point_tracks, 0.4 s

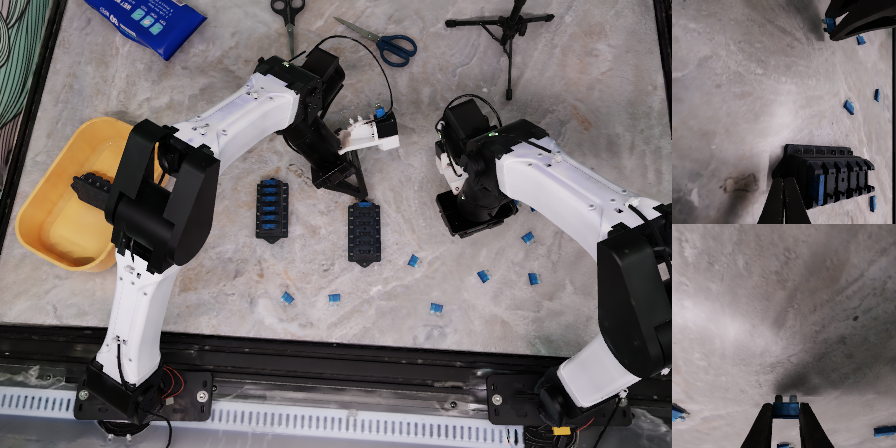R 204 0 856, 4 34 94, 94 -32 8, 17. L 39 -54 871, 59 59 56, 9 64 -76, 0. Camera 845, -3 -31 -95
0: (481.7, 194.1, 0.743)
1: (454.6, 228.1, 0.854)
2: (476.5, 220.4, 0.857)
10: (314.2, 140.1, 0.805)
11: (360.8, 194.2, 0.864)
12: (359.3, 186.8, 0.879)

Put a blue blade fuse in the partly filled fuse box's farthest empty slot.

0: (496.1, 186.5, 0.713)
1: (470.4, 223.4, 0.824)
2: (483.7, 210.7, 0.830)
10: (314.2, 140.1, 0.805)
11: (360.9, 194.3, 0.864)
12: (359.4, 186.8, 0.879)
